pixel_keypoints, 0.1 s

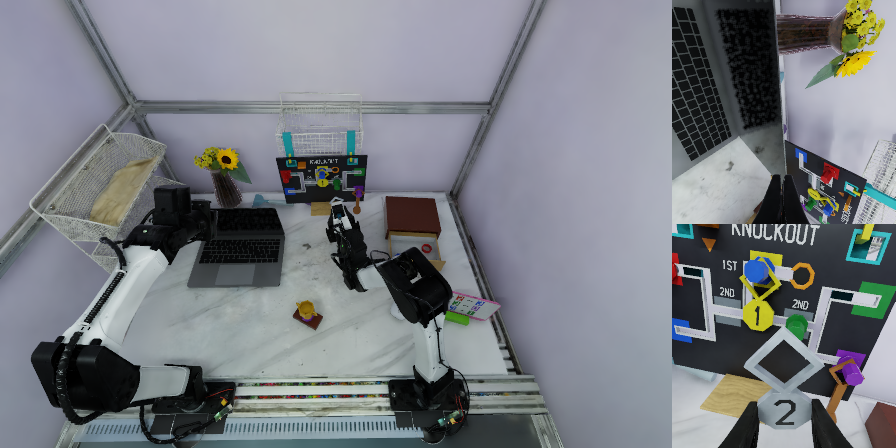R 10 -40 934, -17 -80 58, 97 -24 -4, 35. L -339 -28 805, 5 -24 97, 4 -97 -24, 0. Camera 881, 1 -63 -78

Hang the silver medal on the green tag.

R502516535499472535504472537 L354499499375480500376490500
